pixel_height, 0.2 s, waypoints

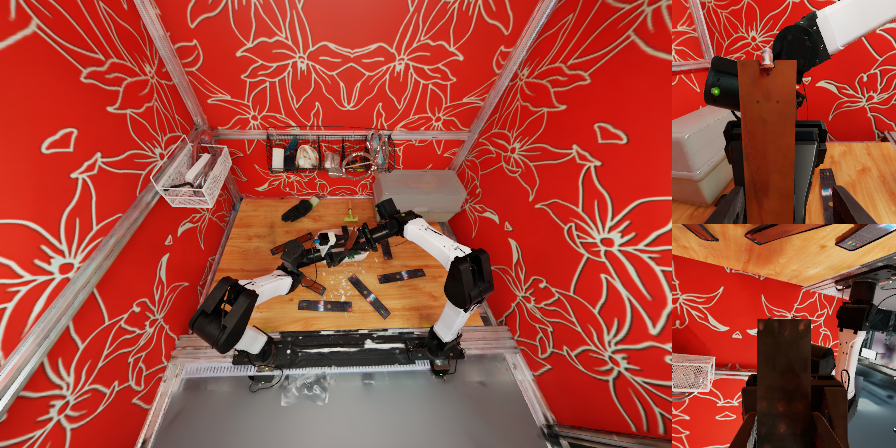R 61 627 408, -91 34 -24, 31 16 -94, 30. L 52 590 387, 95 -13 28, 30 15 -94, 52. Camera 851, 1 78 63, 100 -2 0

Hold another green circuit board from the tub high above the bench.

R349246229499496503489 L348241270503496498501
